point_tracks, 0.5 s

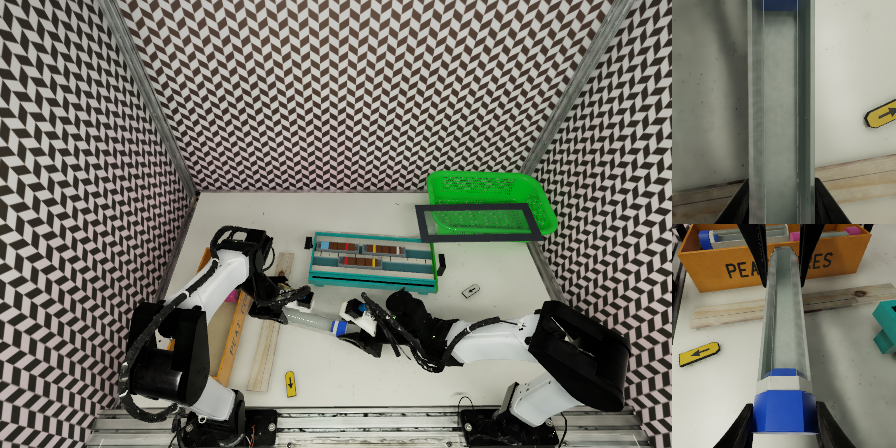R 23 250 810, -85 12 51, 26 -75 61, 37. L -122 219 831, 40 65 64, -25 75 -61, 37. Camera 883, 1 -63 -77
0: (392.6, 331.2, 0.749)
1: (342.4, 340.5, 0.793)
2: (348.4, 318.0, 0.828)
10: (259.4, 287.3, 0.754)
11: (282.0, 324.2, 0.814)
12: (289.8, 303.1, 0.848)

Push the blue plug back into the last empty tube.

0: (392.6, 330.9, 0.749)
1: (341.2, 343.7, 0.786)
2: (349.1, 313.8, 0.832)
10: (260.0, 286.5, 0.754)
11: (283.0, 321.3, 0.818)
12: (289.3, 304.7, 0.845)
